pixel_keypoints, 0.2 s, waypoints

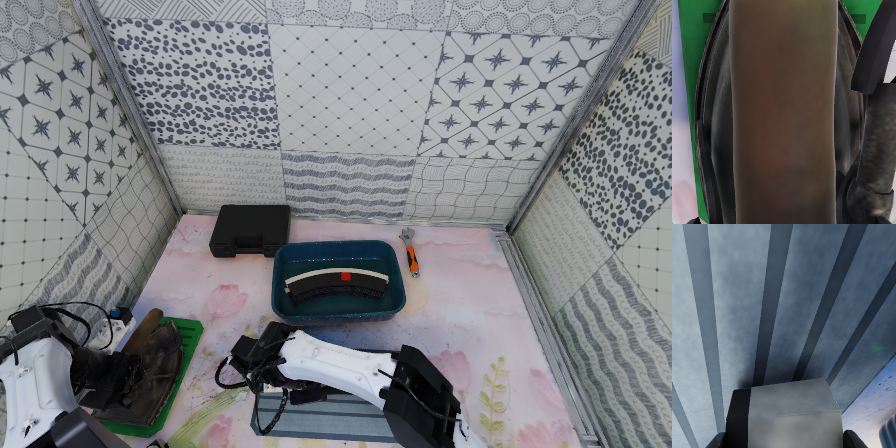R -36 343 725, 34 47 81, -14 -83 54, 55. L -446 309 674, 1 50 86, 99 8 -6, 75. Camera 820, 2 -69 -72

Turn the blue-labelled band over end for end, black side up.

R458720491481754498478707490 L246711500309726500263718500
